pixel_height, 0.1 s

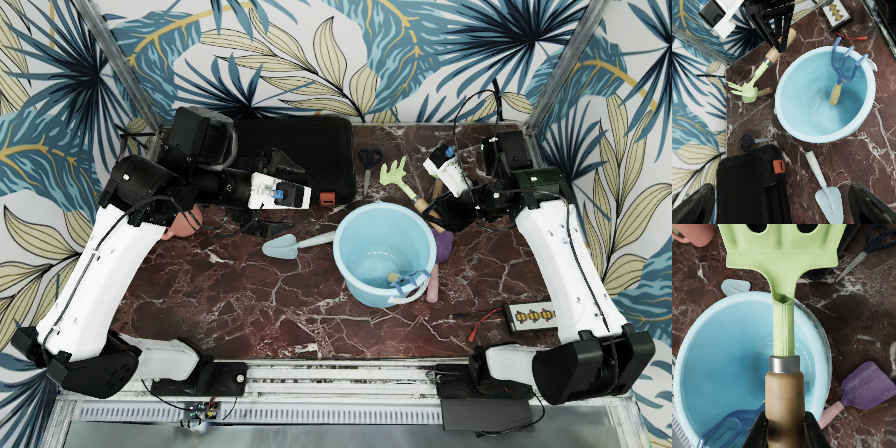R 173 678 411, -55 78 30, 73 28 62, 22. L -82 553 368, 73 63 26, -15 53 -84, 88. Camera 940, -2 87 50, 100 2 0

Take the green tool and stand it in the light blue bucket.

R393197279528459518478 L277177393472498463501
